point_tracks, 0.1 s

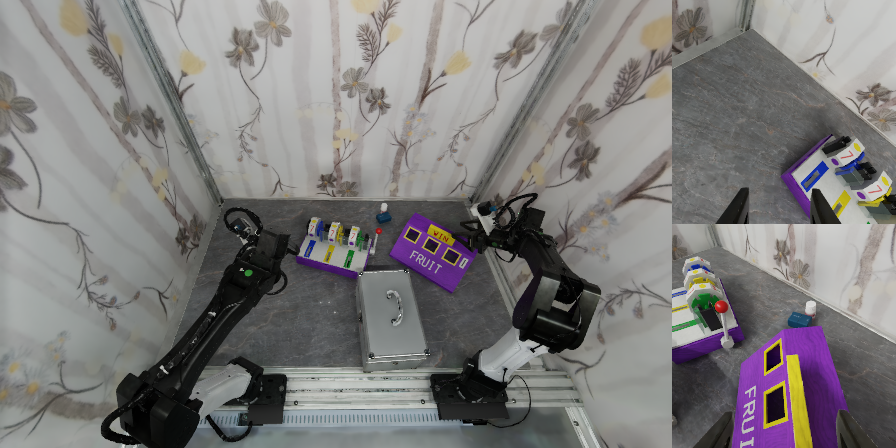R 401 20 882, -69 -21 70, 68 -53 51, 63. L -200 57 767, -28 -28 92, 78 -62 5, 37. Camera 901, 1 -63 -77
0: (501.5, 239.5, 0.798)
1: (454.4, 237.4, 0.861)
2: (466.0, 223.4, 0.903)
10: (266.9, 261.9, 0.657)
11: (272.9, 238.0, 0.768)
12: (256.6, 250.7, 0.766)

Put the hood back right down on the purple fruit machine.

0: (500.0, 238.0, 0.815)
1: (453.3, 237.0, 0.868)
2: (464.1, 220.8, 0.915)
10: (266.9, 262.0, 0.657)
11: (273.1, 237.9, 0.769)
12: (256.5, 250.8, 0.766)
